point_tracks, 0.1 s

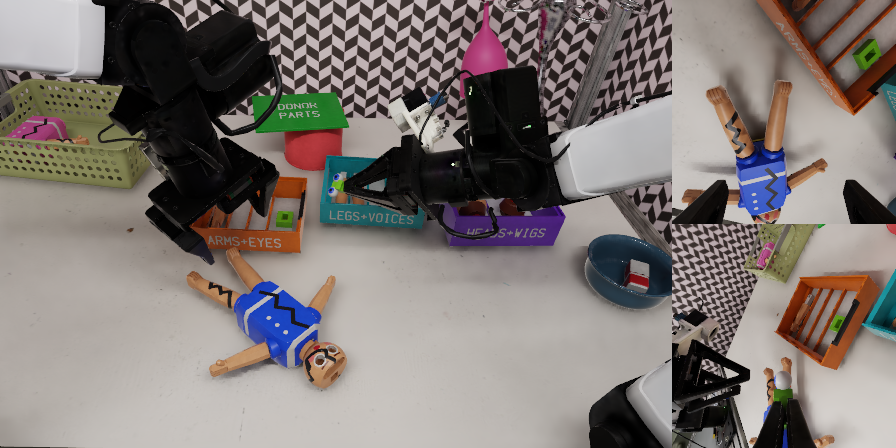R 24 -44 573, -88 7 47, 46 32 83, 5. L -117 7 541, 15 60 78, 68 -64 36, 76. Camera 480, 3 -76 -65
0: (455.4, 176.0, 0.517)
1: (351.1, 183.3, 0.563)
2: (359.9, 191.2, 0.583)
10: (192.4, 154.3, 0.447)
11: (263.9, 203.8, 0.559)
12: (200.2, 258.3, 0.524)

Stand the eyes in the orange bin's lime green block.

0: (437.9, 189.3, 0.541)
1: (336.3, 183.2, 0.574)
2: (341.8, 187.1, 0.593)
10: (167.0, 129.1, 0.467)
11: (270.3, 170.9, 0.553)
12: (218.7, 230.6, 0.540)
